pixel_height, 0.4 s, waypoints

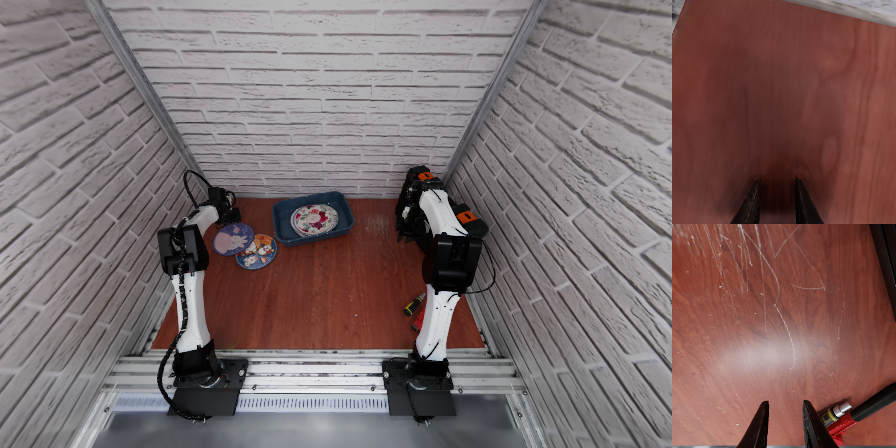R 265 671 464, -9 99 -5, 98 8 -19, 26. L -483 790 662, -13 84 53, 97 0 25, 25. Camera 804, 1 78 63, 100 -1 0

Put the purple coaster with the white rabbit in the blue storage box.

R380233133519506500501 L234226004496500499501
